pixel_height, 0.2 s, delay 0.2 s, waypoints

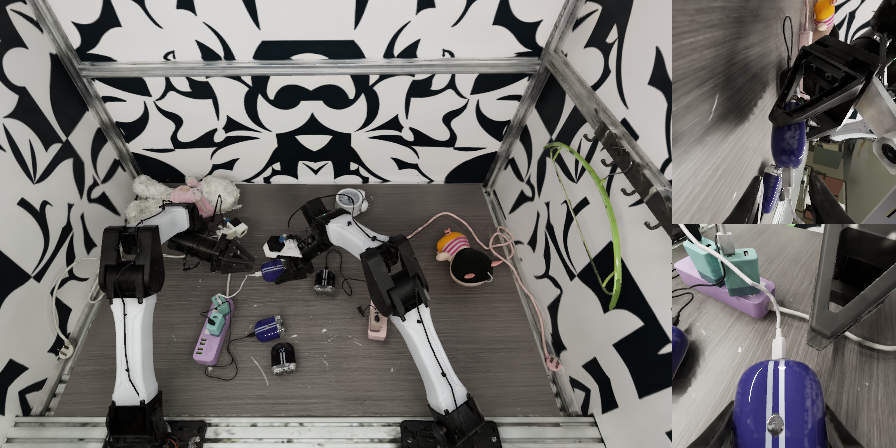R -154 839 516, -80 52 -29, -37 -6 93, 57. L -225 817 523, 93 32 -18, 32 -95 -6, 31. Camera 891, 0 78 63, 100 0 0

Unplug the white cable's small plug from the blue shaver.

R277271052500500500458 L252270068501500500499
